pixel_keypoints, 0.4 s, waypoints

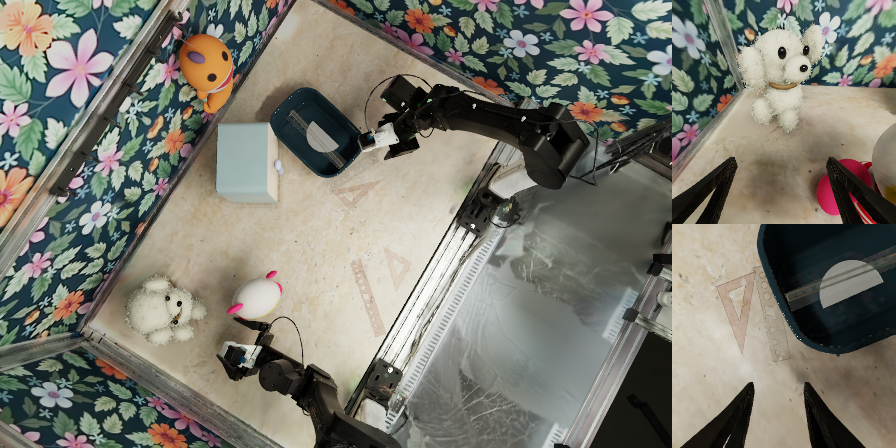R 126 -200 1038, -39 26 88, -35 -93 12, 51. L -255 277 964, -88 -35 33, 40 -91 12, 92. Camera 1088, 0 -10 -99

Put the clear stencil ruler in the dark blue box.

R570355533551408525538379523 L436705500
